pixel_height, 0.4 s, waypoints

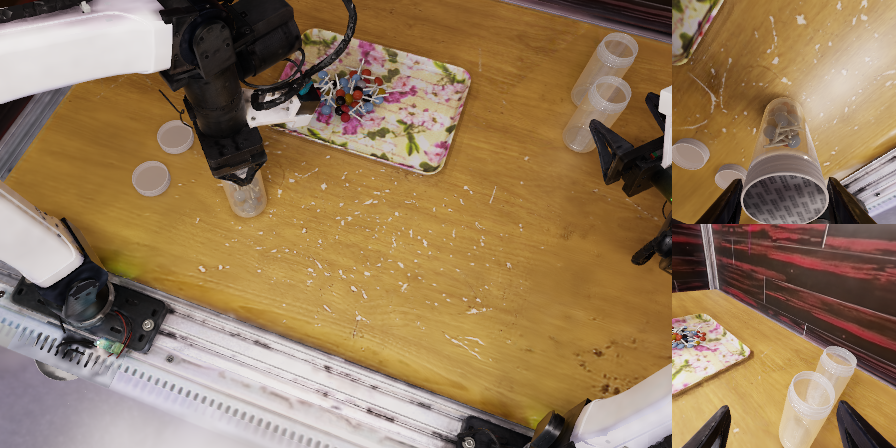R 365 581 422, -37 12 92, 91 -14 39, 77. L -130 613 379, 1 100 0, 39 -1 -92, 56. Camera 735, 0 91 42, 100 0 0

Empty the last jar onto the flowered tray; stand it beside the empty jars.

R597120179495489489501 L250132175508511484459
